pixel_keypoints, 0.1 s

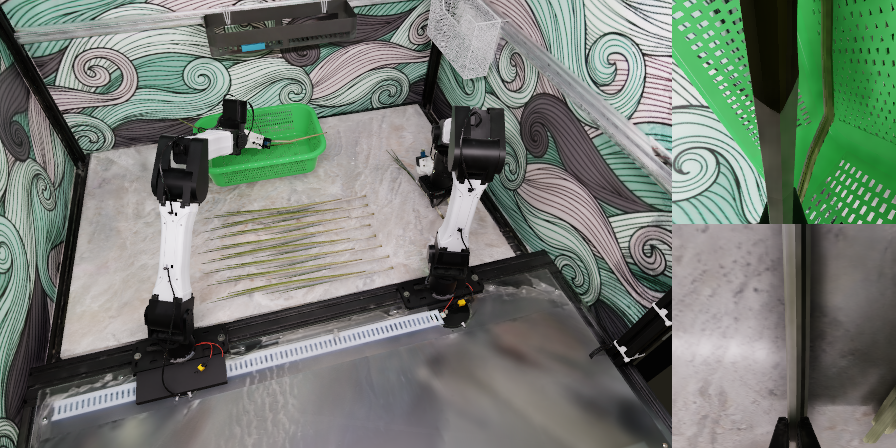R 275 -58 1251, -1 64 77, 94 -26 23, 6. L -321 -267 1329, -34 -26 90, -22 96 20, 2. Camera 929, 0 -66 -75

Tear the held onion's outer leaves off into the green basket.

R607422499595471500601468498 L397370500391369499393361501
